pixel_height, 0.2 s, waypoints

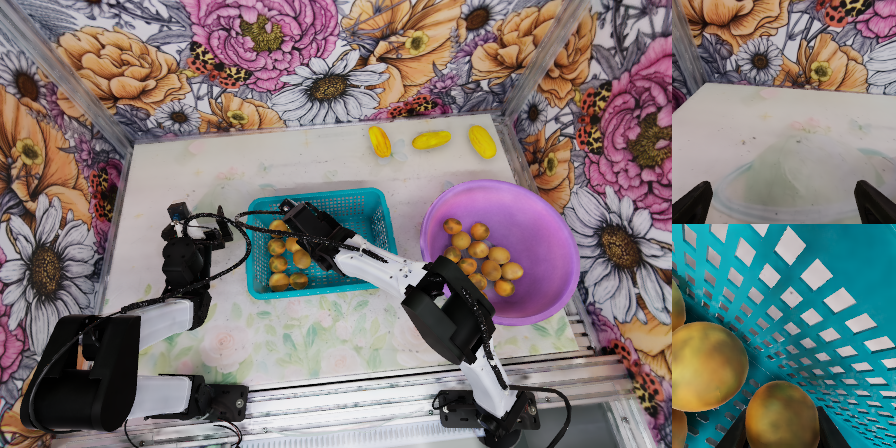R -59 791 363, -14 76 63, 67 -39 63, 41. L -329 706 354, -20 23 95, 98 -1 21, 93. Camera 822, -1 91 42, 100 1 0

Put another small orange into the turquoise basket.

R315225033501502502495 L200215116
